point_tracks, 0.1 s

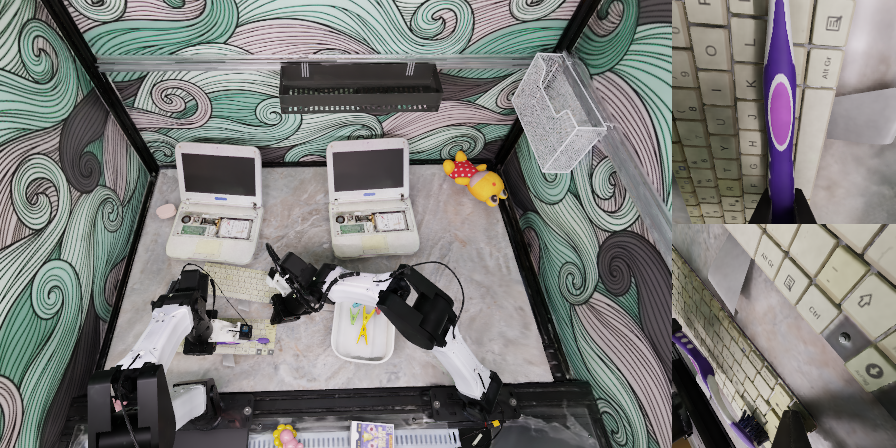R -160 251 990, -63 60 49, 65 5 76, 0. L -315 291 946, -7 53 84, 3 84 -53, 13. Camera 987, 1 -53 -84
0: (301.3, 297.1, 0.931)
1: (271.4, 321.3, 0.982)
2: (277.4, 320.2, 0.997)
10: (197.3, 326.7, 0.845)
11: (207.9, 348.5, 0.937)
12: (209.9, 335.0, 0.955)

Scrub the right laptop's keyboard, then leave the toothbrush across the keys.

0: (303.4, 299.7, 0.939)
1: (275.9, 323.9, 0.995)
2: (282.1, 322.9, 1.009)
10: (188.2, 327.7, 0.842)
11: (197.5, 349.6, 0.933)
12: (200.5, 336.9, 0.950)
